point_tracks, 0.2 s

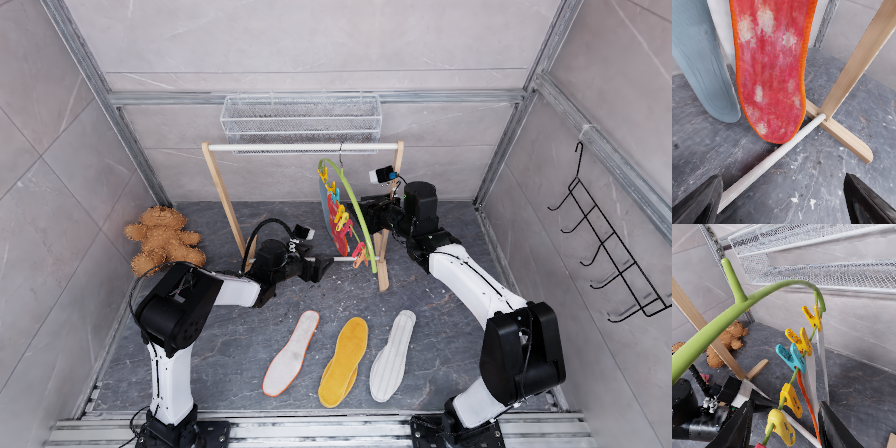R 55 -50 822, -70 -36 62, 72 -32 62, 47. L -48 90 971, 71 -25 66, 69 37 -62, 84. Camera 895, 0 -66 -75
0: (397.7, 220.9, 0.748)
1: (348.8, 207.8, 0.802)
2: (367.1, 200.1, 0.843)
10: (286.2, 268.5, 0.892)
11: (331.9, 262.7, 0.939)
12: (308.1, 247.3, 1.003)

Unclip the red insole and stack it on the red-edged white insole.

0: (397.7, 220.9, 0.748)
1: (348.7, 207.9, 0.801)
2: (367.2, 200.1, 0.843)
10: (278.8, 265.1, 0.892)
11: (326.0, 255.2, 0.921)
12: (303.3, 234.0, 0.978)
